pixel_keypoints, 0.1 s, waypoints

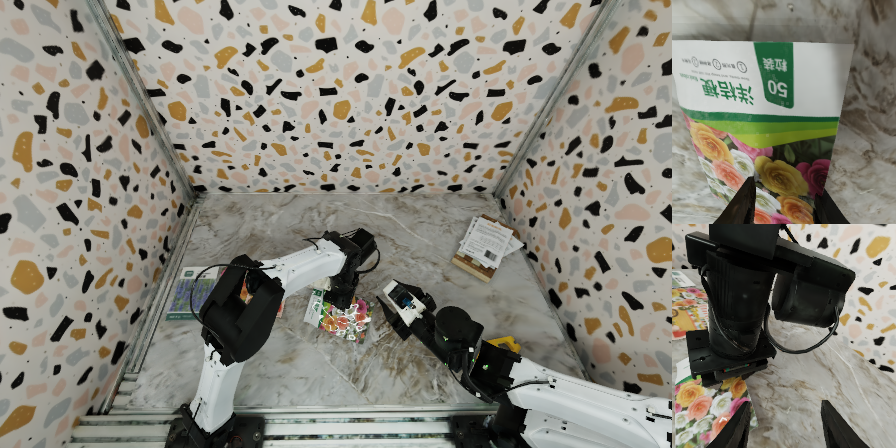R 120 155 665, -55 -46 70, 73 -68 12, 51. L 17 206 799, 3 62 78, 33 -74 58, 38. Camera 795, 1 -64 -77

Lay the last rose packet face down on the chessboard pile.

R593658499543616500563588500 L505586475505612467500629481
